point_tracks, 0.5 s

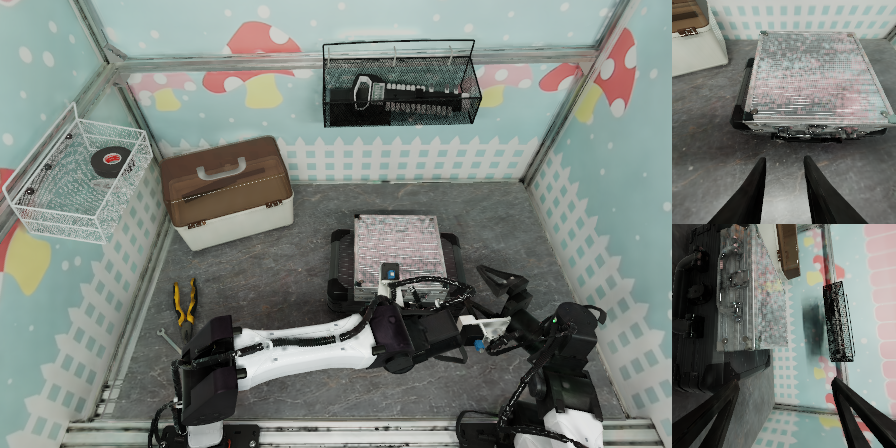R 286 132 756, -52 -54 67, 4 -79 -61, 91. L 96 168 760, 0 -19 98, 100 0 0, 35. Camera 883, -1 -62 -78
0: (528.5, 332.5, 0.676)
1: (470.3, 307.4, 0.790)
2: (485.3, 269.3, 0.723)
10: (391.9, 335.1, 0.642)
11: (396.9, 306.9, 0.760)
12: (369.7, 306.9, 0.760)

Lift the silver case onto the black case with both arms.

10: (391.0, 334.6, 0.639)
11: (396.3, 306.4, 0.757)
12: (368.8, 306.4, 0.757)
